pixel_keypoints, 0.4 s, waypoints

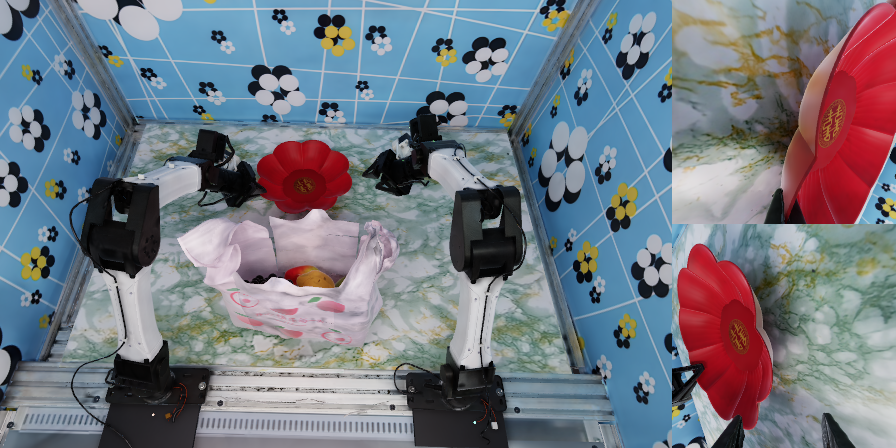R 93 -111 1008, -62 12 77, 70 53 48, 45. L -193 -87 1042, 58 11 81, 66 -66 -37, 3. Camera 900, 1 -52 -86

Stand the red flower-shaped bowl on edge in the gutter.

R570419507525429503540449499 L391437508431449506427454504
